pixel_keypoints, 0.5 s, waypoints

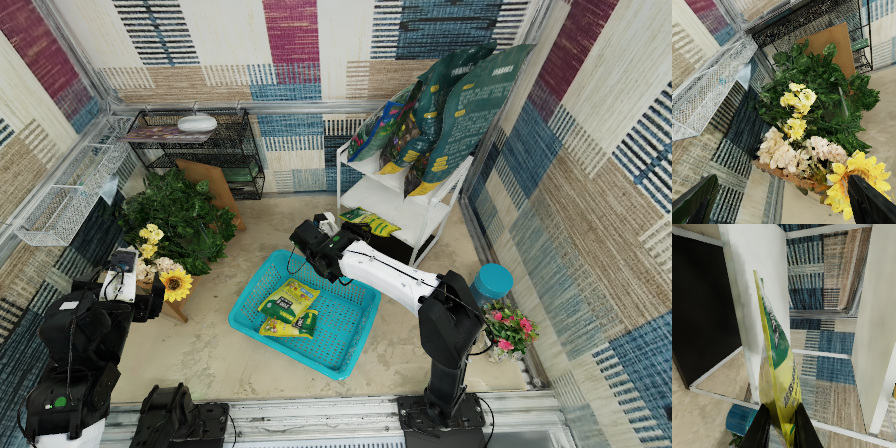R 79 14 803, 57 -42 71, 24 -74 -62, 18. L -414 103 617, -29 -53 79, 87 19 45, 94. Camera 893, -1 -62 -78

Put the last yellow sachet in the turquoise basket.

R475654372491619412492608434 L277648500
